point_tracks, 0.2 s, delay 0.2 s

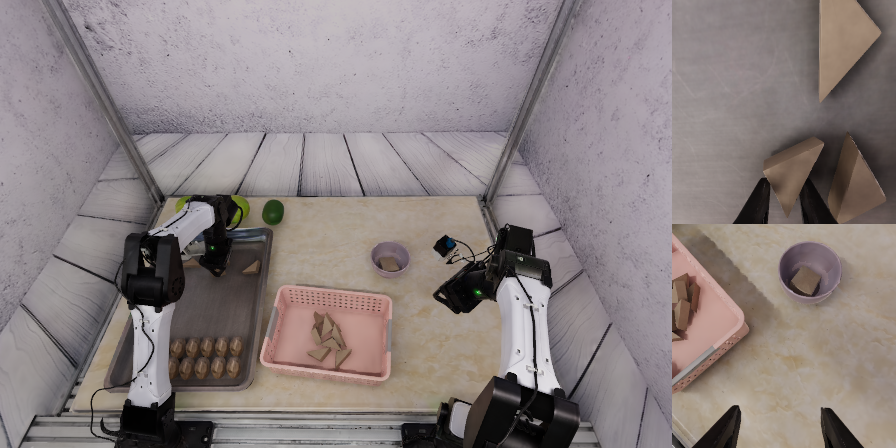R 249 145 802, -35 23 91, 78 -47 42, 54. L -342 133 1046, -15 71 68, 7 -68 73, 18. Camera 887, -2 -67 -74
0: (486.4, 284.8, 0.693)
1: (436.3, 298.1, 0.787)
2: (457.8, 279.9, 0.818)
10: (215.6, 241.7, 0.964)
11: (220.7, 264.7, 1.060)
12: (216.7, 274.8, 1.032)

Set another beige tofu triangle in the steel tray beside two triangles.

0: (486.3, 284.7, 0.693)
1: (436.1, 298.2, 0.786)
2: (457.9, 279.7, 0.818)
10: (216.3, 240.9, 0.967)
11: (222.3, 260.9, 1.071)
12: (217.1, 275.2, 1.033)
